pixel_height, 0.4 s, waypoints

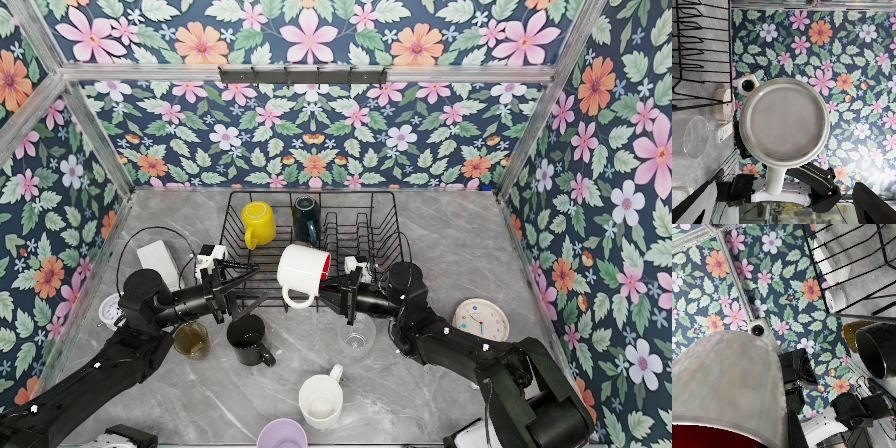R -38 685 395, -97 5 25, -3 95 -32, 8. L -145 645 381, 94 1 35, 0 -100 2, 93. Camera 900, 1 78 63, 100 -1 0

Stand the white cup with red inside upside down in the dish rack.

R314288215500500500492 L262279257500493500501
